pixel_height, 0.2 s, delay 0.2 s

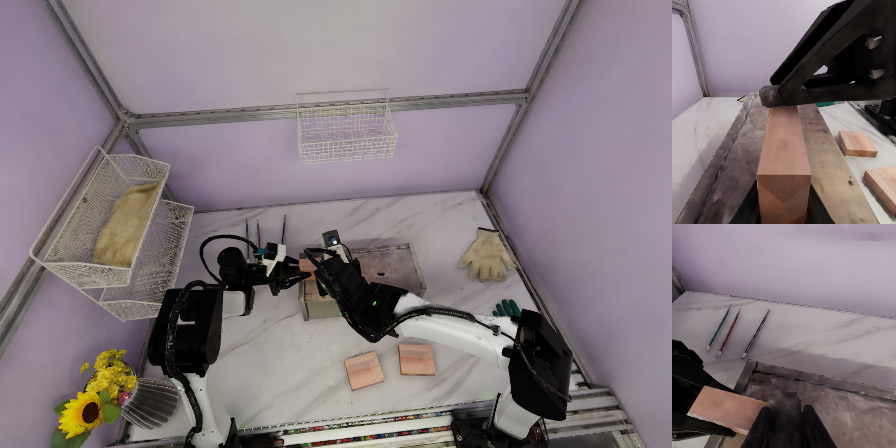R -29 653 416, -30 42 86, 94 0 33, 22. L -89 708 417, 100 0 8, 8 0 -100, 21. Camera 882, -1 78 63, 100 2 0

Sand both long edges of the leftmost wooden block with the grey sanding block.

R332259230498499498478 L306270174500500500479
